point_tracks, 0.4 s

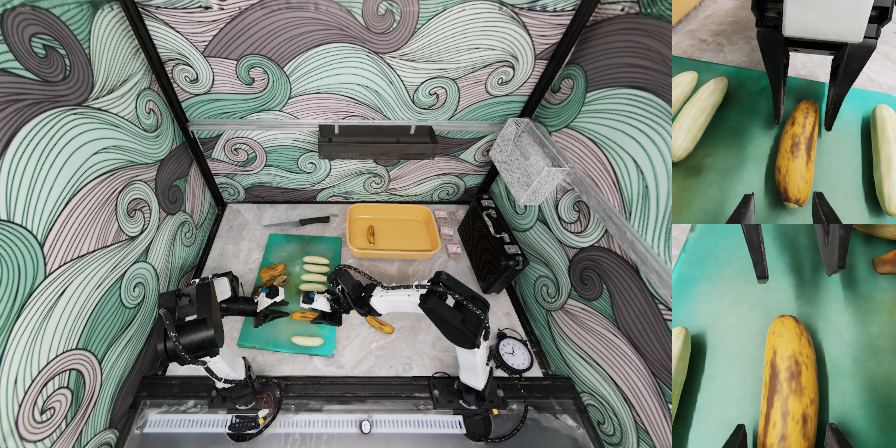R -69 292 878, -74 45 50, -1 -75 66, 42. L -160 267 856, 86 21 46, 16 74 -65, 30. Camera 892, 0 -65 -76
0: (342.7, 303.5, 0.818)
1: (314.2, 324.5, 0.858)
2: (314.9, 305.9, 0.899)
10: (245.9, 306.5, 0.801)
11: (285.1, 317.0, 0.840)
12: (284.4, 301.8, 0.873)

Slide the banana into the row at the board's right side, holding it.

0: (343.3, 304.3, 0.825)
1: (314.4, 324.3, 0.865)
2: (315.6, 305.6, 0.906)
10: (248.2, 307.5, 0.806)
11: (287.4, 317.9, 0.842)
12: (286.7, 302.5, 0.875)
